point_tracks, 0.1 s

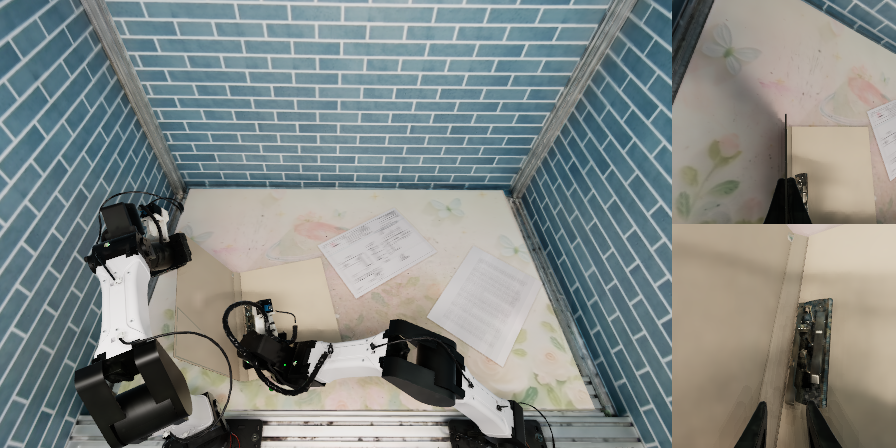R -207 277 880, -57 -9 82, 82 -3 57, 26. L -347 67 832, 14 2 99, 92 -38 -12, 3. Camera 896, 1 -63 -78
0: (272.4, 356.2, 0.781)
1: (242.6, 339.0, 0.867)
2: (260.6, 335.1, 0.893)
10: (152.8, 256.5, 0.713)
11: (190.4, 251.2, 0.830)
12: (181.9, 254.8, 0.833)

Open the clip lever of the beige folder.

0: (271.5, 357.0, 0.799)
1: (242.7, 341.1, 0.885)
2: (260.4, 336.9, 0.911)
10: (152.8, 256.5, 0.713)
11: (189.9, 251.4, 0.830)
12: (182.4, 254.6, 0.833)
